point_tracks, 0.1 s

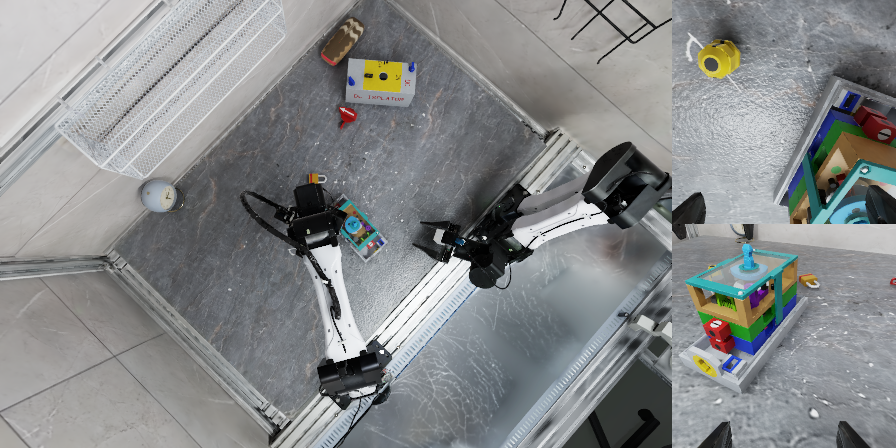R 231 30 855, -89 -30 35, 35 -94 7, 60. L -32 28 803, 1 8 100, 45 -89 6, 93. Camera 928, 0 -7 -100
0: (467.4, 249.9, 0.814)
1: (416.7, 249.1, 0.853)
2: (426.5, 221.2, 0.858)
10: (320.2, 232.7, 0.683)
11: (333.1, 215.2, 0.806)
12: (313.2, 255.1, 0.799)

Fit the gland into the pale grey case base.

0: (467.4, 249.9, 0.814)
1: (416.7, 248.9, 0.853)
2: (426.4, 221.3, 0.858)
10: (288.4, 236.7, 0.696)
11: (309.7, 215.9, 0.813)
12: (303.2, 259.4, 0.811)
